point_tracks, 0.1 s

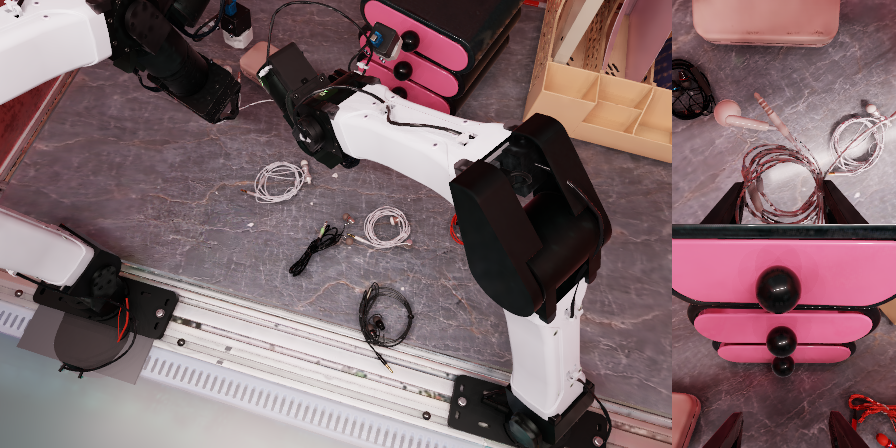R 65 -189 724, 48 -43 76, 83 51 -23, 53. L -171 -174 705, 19 15 97, 80 55 -24, 48. Camera 704, 0 -40 -92
0: (342.2, 118.2, 0.633)
1: (359.4, 85.4, 0.733)
2: (401.6, 107.6, 0.716)
10: (175.0, 64.2, 0.589)
11: (235.2, 114.8, 0.697)
12: (200.1, 91.8, 0.714)

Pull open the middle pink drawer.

0: (341.7, 115.6, 0.643)
1: (360.9, 83.5, 0.742)
2: (401.5, 105.2, 0.724)
10: (161.1, 64.1, 0.585)
11: (220.8, 107.7, 0.696)
12: (192.7, 92.1, 0.708)
